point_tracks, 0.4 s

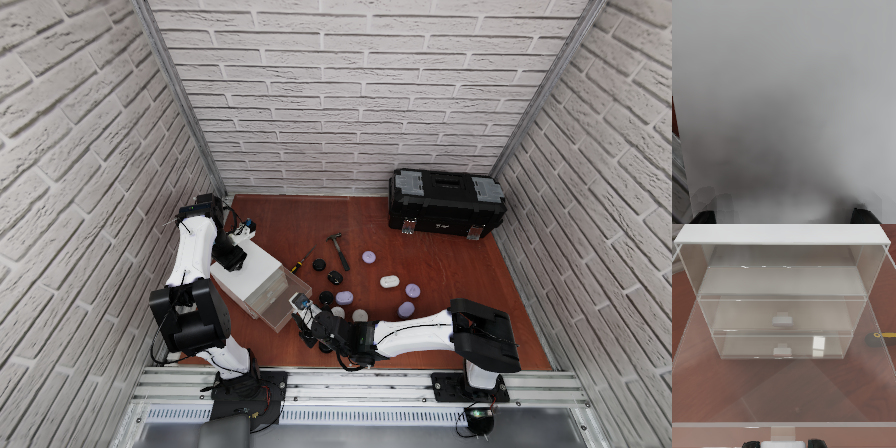R -106 253 765, -71 -16 68, 62 -61 50, 20. L -322 113 822, -5 54 84, 80 52 -29, 60. Camera 877, 2 -63 -78
0: (328.1, 331.5, 0.683)
1: (293.9, 318.7, 0.755)
2: (303.5, 307.9, 0.775)
10: (218.2, 242.0, 0.722)
11: (239.9, 268.6, 0.811)
12: (221.8, 253.8, 0.834)

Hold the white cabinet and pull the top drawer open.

0: (331.1, 334.4, 0.676)
1: (297.4, 320.3, 0.750)
2: (305.5, 311.0, 0.767)
10: (215.6, 237.4, 0.706)
11: (238.3, 265.6, 0.793)
12: (220.1, 250.8, 0.818)
